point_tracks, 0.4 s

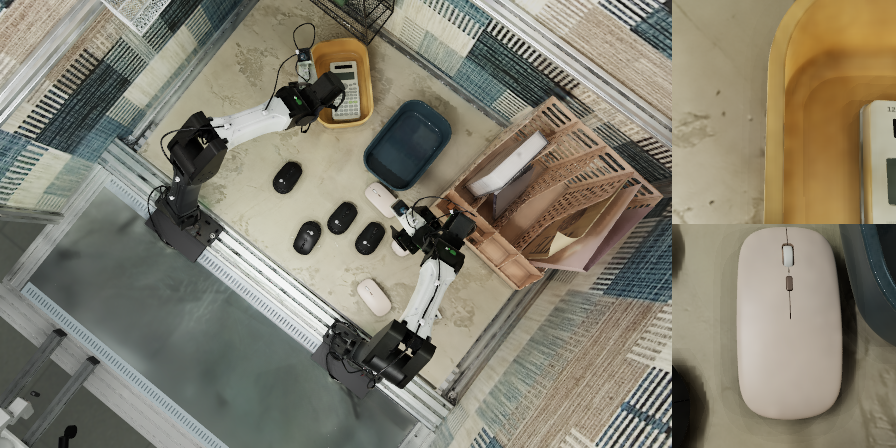R 180 -12 1102, -37 -43 82, 73 -68 -3, 70. L -61 -384 1142, 4 -61 79, 99 -9 -13, 66. Camera 1187, -2 -6 -100
0: (429.2, 240.6, 1.003)
1: (391.6, 231.1, 1.103)
2: (416.5, 208.0, 1.101)
10: (310.0, 100.8, 1.047)
11: (329.3, 82.2, 1.137)
12: (298.7, 86.4, 1.148)

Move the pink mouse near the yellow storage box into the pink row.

0: (416.7, 229.1, 1.047)
1: (382.3, 220.5, 1.148)
2: (406.0, 198.6, 1.144)
10: (309.8, 100.8, 1.048)
11: (328.9, 82.2, 1.137)
12: (298.8, 86.4, 1.148)
